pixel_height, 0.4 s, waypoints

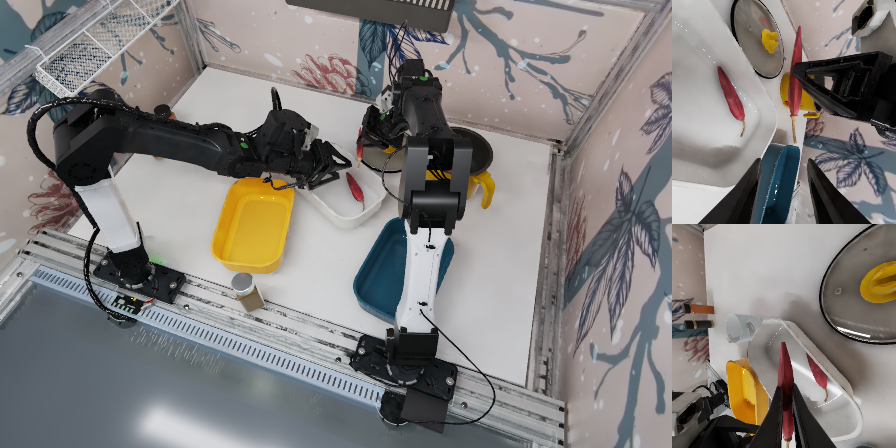R 65 691 706, -53 79 31, 82 58 -7, 11. L 10 684 611, 80 52 31, 55 -83 -1, 46. Camera 842, 0 83 56, 100 0 0

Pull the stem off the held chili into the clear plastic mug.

R363141152500499499498 L341166169502500496501
